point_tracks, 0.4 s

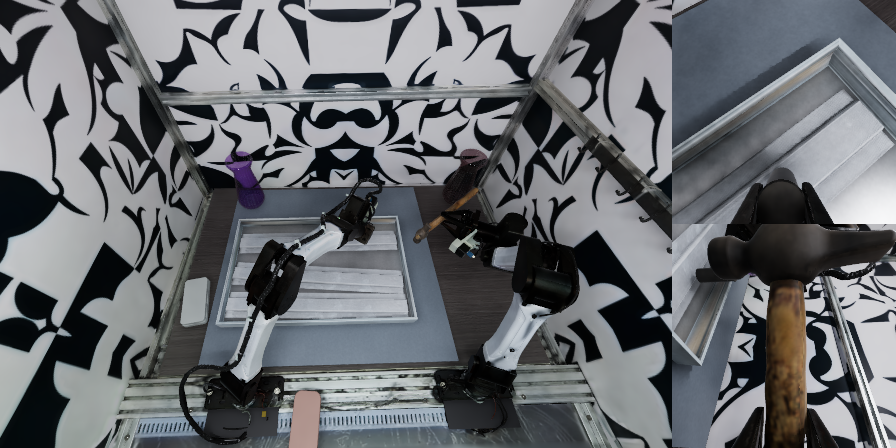R 337 -18 888, -90 -35 26, 2 -62 -79, 25. L 97 16 985, 37 1 93, 82 47 -33, 24. Camera 880, 0 -60 -80
0: (483.5, 232.0, 0.858)
1: (441.6, 222.8, 0.906)
2: (446.2, 213.6, 0.870)
10: (353.2, 228.6, 0.873)
11: (369.3, 231.5, 0.978)
12: (358.6, 225.6, 0.992)

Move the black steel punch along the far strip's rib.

0: (483.5, 232.0, 0.858)
1: (442.8, 220.3, 0.896)
2: (444.8, 216.3, 0.881)
10: (353.1, 231.9, 0.883)
11: (366.9, 234.5, 0.990)
12: (359.6, 230.4, 1.000)
